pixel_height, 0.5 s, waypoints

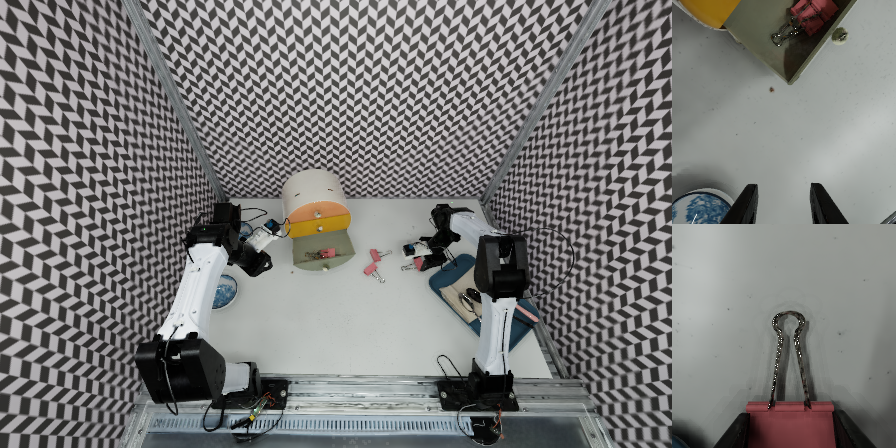R 296 859 508, -33 94 -9, -22 1 98, 49. L -211 673 401, 28 91 31, 76 -1 -65, 31. Camera 880, -1 78 63, 100 1 0

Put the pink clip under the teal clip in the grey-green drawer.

R417251085509503500487 L265263207500500500501
